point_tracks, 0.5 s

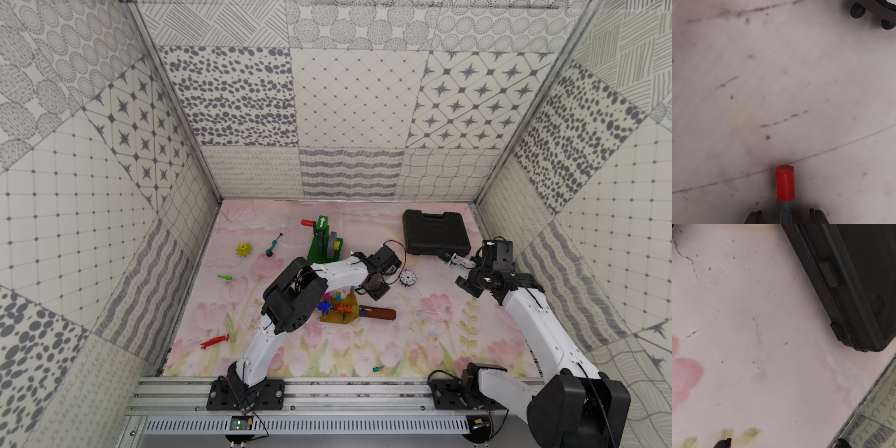R 396 153 835, 4 8 100, 57 -82 5, 43. L 140 226 949, 26 43 86, 59 63 -50, 25. Camera 888, 2 -64 -77
0: (484.3, 278.2, 0.716)
1: (459.0, 282.3, 0.834)
2: (470.2, 265.2, 0.837)
10: (370.7, 279.8, 0.846)
11: (380.3, 293.5, 0.938)
12: (371.7, 283.9, 0.960)

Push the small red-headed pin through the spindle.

0: (484.3, 278.2, 0.716)
1: (459.1, 282.4, 0.834)
2: (470.3, 265.2, 0.837)
10: (371.3, 279.1, 0.849)
11: (380.5, 292.2, 0.942)
12: (372.7, 283.7, 0.962)
